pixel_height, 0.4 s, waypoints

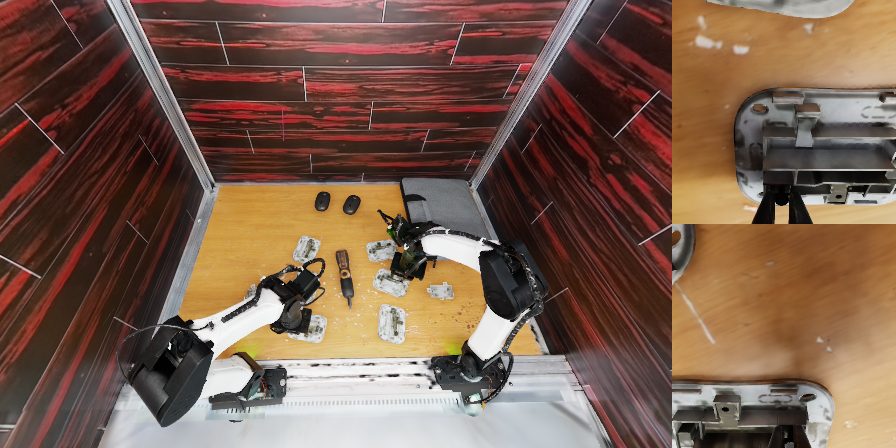R 235 832 402, 0 100 -1, 93 0 -37, 7. L -109 830 240, 1 100 2, 99 -1 -16, 6. Camera 862, 1 80 60, 100 -1 0

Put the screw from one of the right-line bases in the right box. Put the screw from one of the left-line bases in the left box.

R407274057501501500498 L291323054500495500497
